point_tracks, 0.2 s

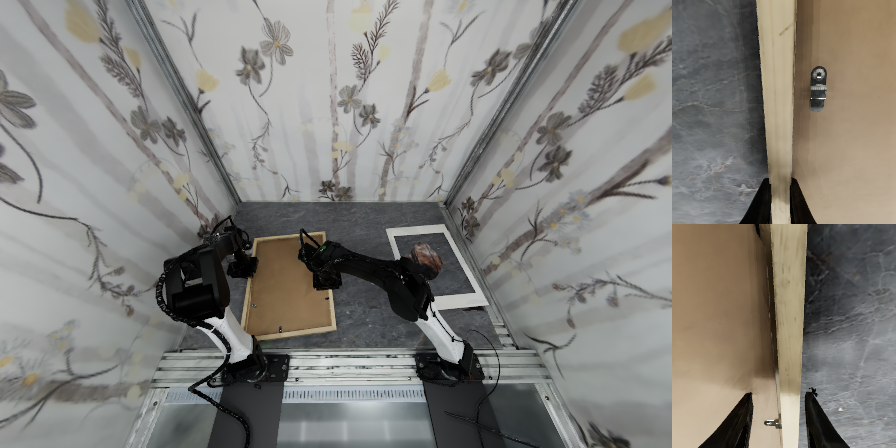R -32 247 791, 0 64 77, 100 -7 7, 36. L -352 211 826, -1 64 76, 99 -9 9, 14. Camera 802, 1 -63 -77
0: (326.7, 273.4, 0.699)
1: (320.5, 287.9, 0.789)
2: (334.8, 286.5, 0.793)
10: (239.0, 261.0, 0.734)
11: (253.8, 275.4, 0.827)
12: (245.3, 276.3, 0.825)

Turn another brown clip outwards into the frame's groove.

0: (327.5, 273.4, 0.702)
1: (321.3, 287.9, 0.792)
2: (335.6, 286.5, 0.796)
10: (239.0, 261.0, 0.734)
11: (252.1, 275.6, 0.827)
12: (247.1, 276.1, 0.825)
